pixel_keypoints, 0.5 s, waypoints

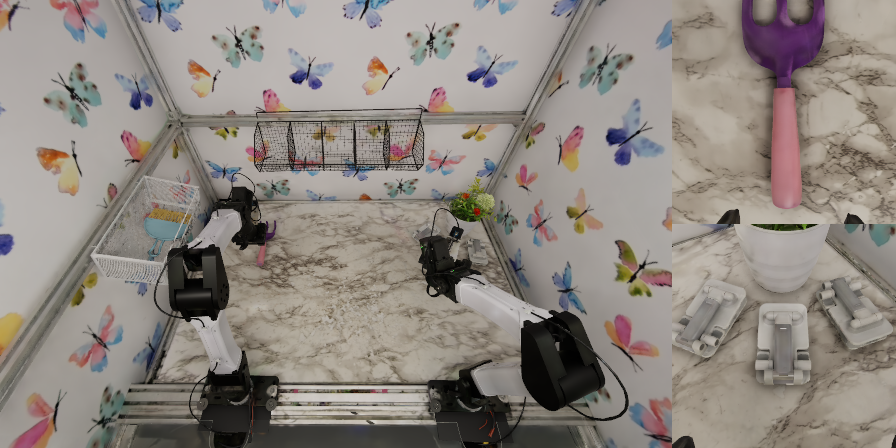R 343 101 873, 46 -19 87, 85 38 -37, 90. L -274 56 965, 0 36 93, 100 1 0, 48. Camera 881, -2 -65 -76

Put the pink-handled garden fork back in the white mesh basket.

R604567497591536499629560497 L419516610438532597417531597
